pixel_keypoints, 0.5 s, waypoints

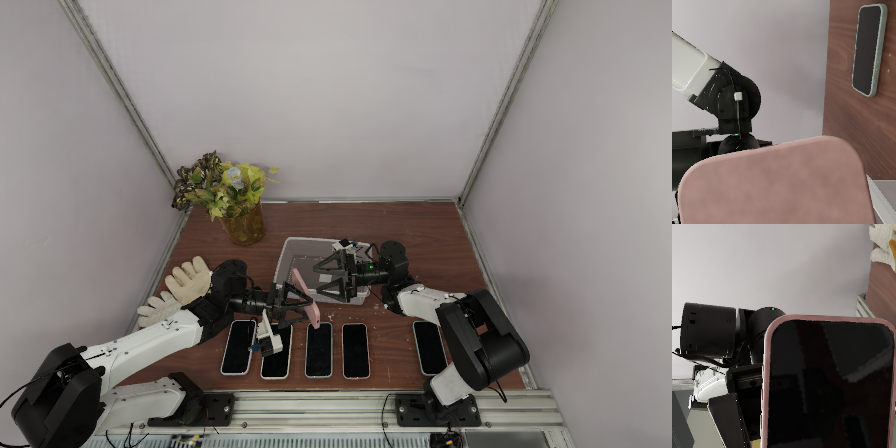R -39 139 730, -99 10 -4, 5 70 71, 92. L -73 203 699, 98 16 10, -18 64 75, 80. Camera 871, -2 -66 -75

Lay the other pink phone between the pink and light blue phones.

R532574488482562477486601490 L415614476467632457466617463
